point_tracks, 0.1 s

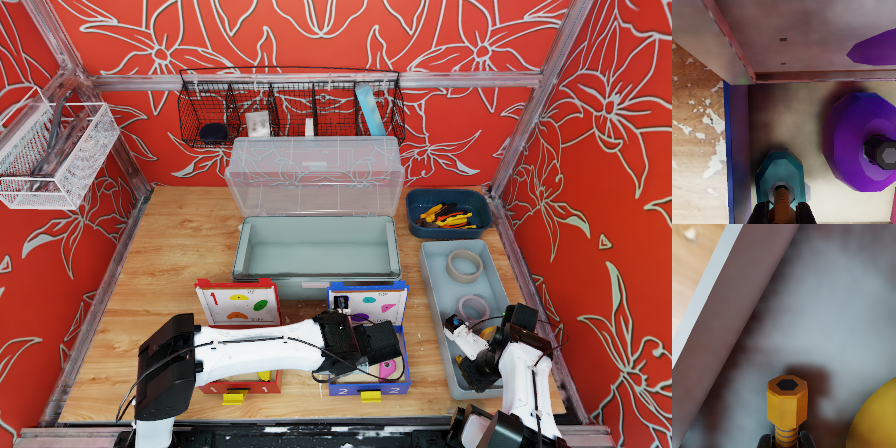R 300 328 829, -11 47 88, 84 -43 34, 9. L 11 282 796, 0 31 95, 100 0 0, 15. Camera 877, -1 -64 -76
0: (495.4, 362.3, 0.724)
1: (464.7, 373.4, 0.824)
2: (473.8, 366.2, 0.833)
10: (341.4, 356.4, 0.682)
11: (349.1, 354.9, 0.796)
12: (332.8, 354.9, 0.796)

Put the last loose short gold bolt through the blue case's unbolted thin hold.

0: (501.6, 354.7, 0.698)
1: (469.8, 365.7, 0.799)
2: (476.3, 360.6, 0.806)
10: (341.4, 356.4, 0.682)
11: (345.6, 354.9, 0.796)
12: (336.3, 354.9, 0.796)
